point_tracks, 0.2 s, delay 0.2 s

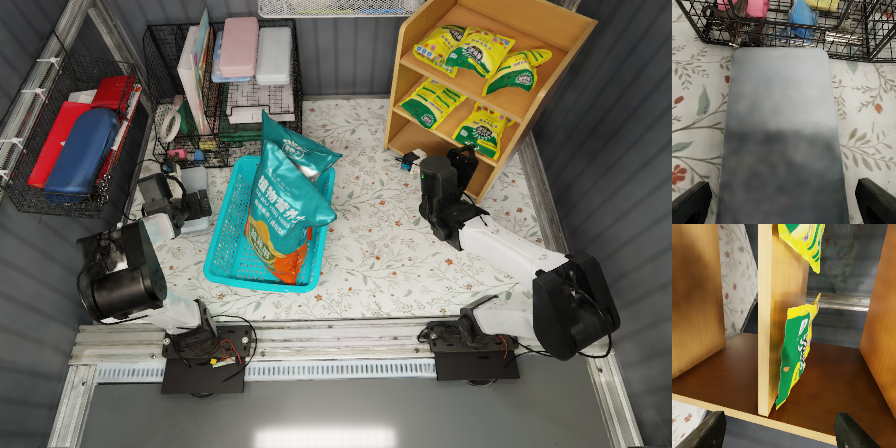R 289 -141 894, 51 -62 60, 10 -65 -76, 66. L -393 -61 1040, -10 -28 95, 98 -17 5, 89. Camera 936, -2 -46 -89
0: (444.7, 192.0, 0.822)
1: (456.6, 176.1, 0.926)
2: (469.8, 147.2, 0.862)
10: (174.5, 212.3, 0.926)
11: (208.5, 197.5, 1.043)
12: (167.0, 204.3, 1.037)

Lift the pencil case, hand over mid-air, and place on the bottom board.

0: (444.6, 192.4, 0.823)
1: (456.6, 176.5, 0.927)
2: (469.8, 147.5, 0.862)
10: (176.3, 214.6, 0.936)
11: (209.6, 199.7, 1.054)
12: (168.4, 206.6, 1.048)
